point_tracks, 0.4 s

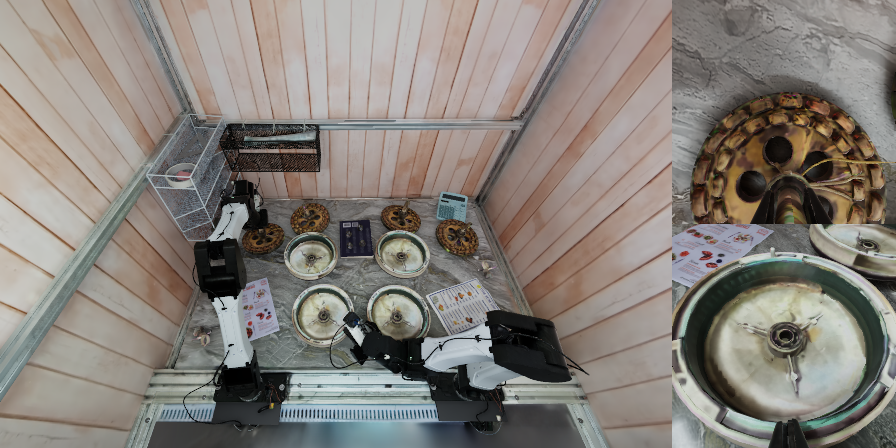R 34 324 823, -64 -9 76, 65 -59 47, 0. L -297 3 1057, 0 25 97, 99 -10 3, 15. Camera 907, -2 -64 -77
0: (377.4, 349.1, 0.731)
1: (345.3, 334.1, 0.818)
2: (349.4, 329.0, 0.827)
10: (250.0, 216.3, 0.941)
11: (263.8, 224.3, 1.057)
12: (254.8, 225.2, 1.056)

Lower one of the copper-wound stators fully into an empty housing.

0: (377.8, 349.5, 0.732)
1: (346.1, 334.7, 0.821)
2: (350.3, 329.5, 0.830)
10: (248.1, 211.3, 0.920)
11: (260.1, 217.9, 1.039)
12: (254.8, 218.4, 1.038)
